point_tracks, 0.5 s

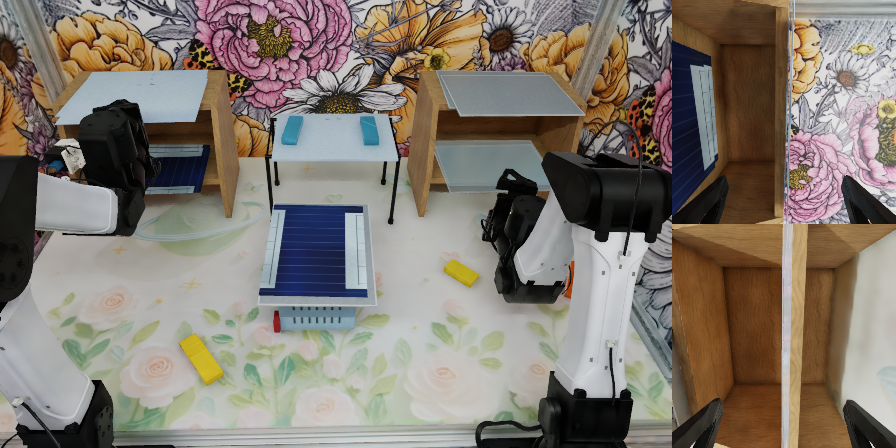R 329 -60 913, 16 -64 76, -2 76 65, 86. L -354 -165 800, -28 -61 74, 0 -77 -64, 86. Camera 664, 2 -75 -66
0: (512.1, 233.1, 0.822)
1: (511.6, 170.4, 0.879)
2: (497.6, 214.2, 0.947)
10: (125.3, 164.2, 0.712)
11: (120.0, 98.8, 0.766)
12: (137.6, 154.6, 0.834)

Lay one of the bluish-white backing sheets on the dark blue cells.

0: (513.3, 229.3, 0.828)
1: (510.9, 170.8, 0.890)
2: (499.4, 207.9, 0.948)
10: (122.6, 159.7, 0.716)
11: (118.5, 98.9, 0.775)
12: (133.2, 145.7, 0.833)
